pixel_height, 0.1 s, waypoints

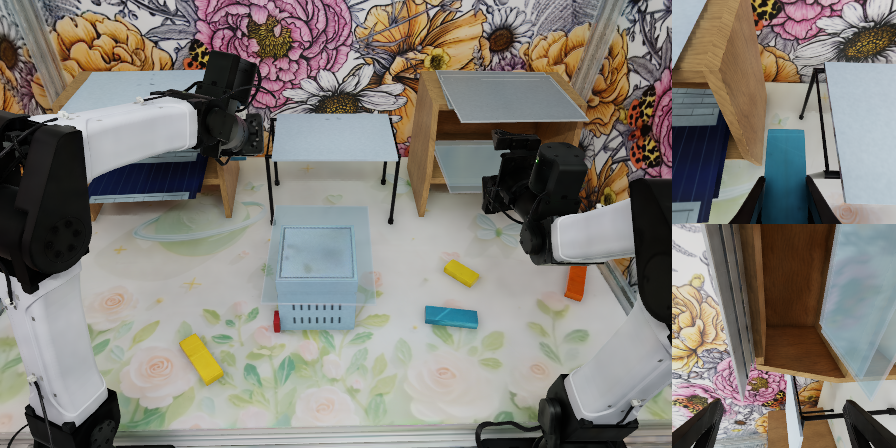R 284 449 689, -15 10 98, 1 100 -10, 86. L -165 447 730, -3 61 79, 100 -1 5, 29. Camera 664, 1 66 75, 100 -2 0

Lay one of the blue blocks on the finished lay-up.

R519143233501519499501 L253123241499500501486
